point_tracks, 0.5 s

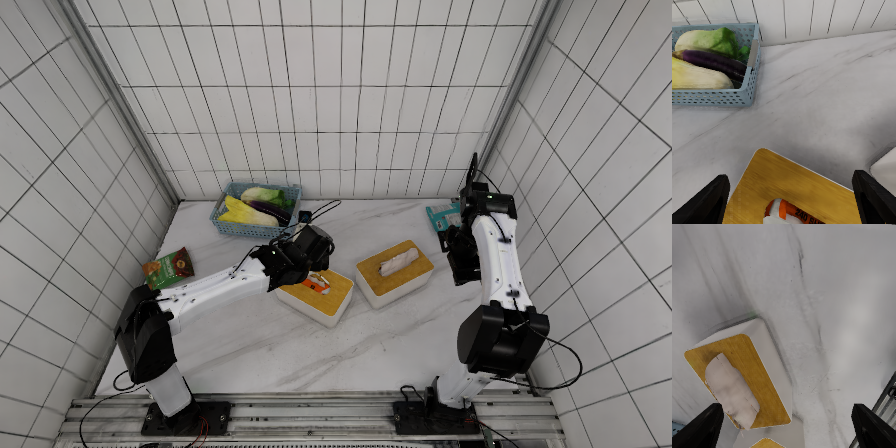R 298 106 789, 2 57 82, 13 81 -57, 93. L -82 67 851, 3 -18 98, 99 10 -1, 84. Camera 885, 0 -65 -76
0: (468.3, 240.9, 0.690)
1: (445.2, 246.6, 0.821)
2: (460.4, 285.9, 0.757)
10: (300.0, 261.4, 0.733)
11: (325.0, 250.2, 0.850)
12: (287.5, 246.4, 0.852)

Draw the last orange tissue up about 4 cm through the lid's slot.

0: (468.4, 242.8, 0.689)
1: (445.0, 248.9, 0.819)
2: (460.9, 288.3, 0.754)
10: (261.8, 244.7, 0.734)
11: (287.3, 228.4, 0.854)
12: (245.6, 232.7, 0.843)
